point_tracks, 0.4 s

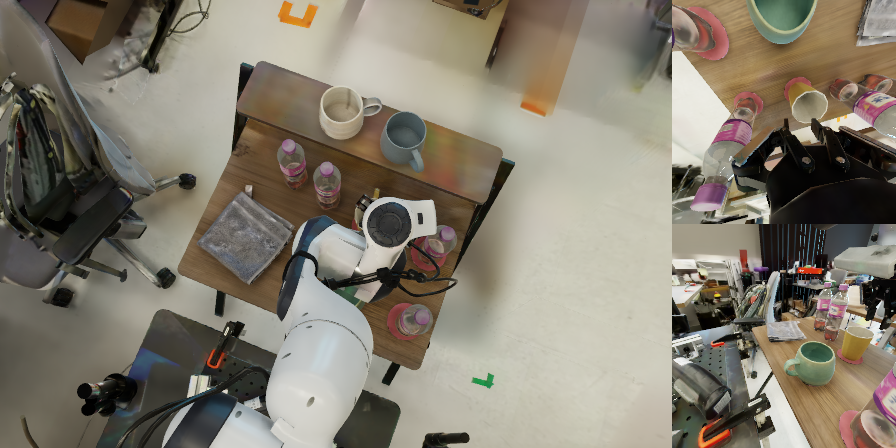R 111 -11 1141, 9 -3 100, -78 -63 5, 44. Camera 1264, 0 -24 -97
0: (387.1, 220.2, 1.022)
1: (398.1, 228.3, 1.140)
2: (375.1, 209.9, 1.143)

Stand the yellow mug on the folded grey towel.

0: (386.1, 230.3, 1.027)
1: (396.7, 237.2, 1.145)
2: (374.3, 218.9, 1.148)
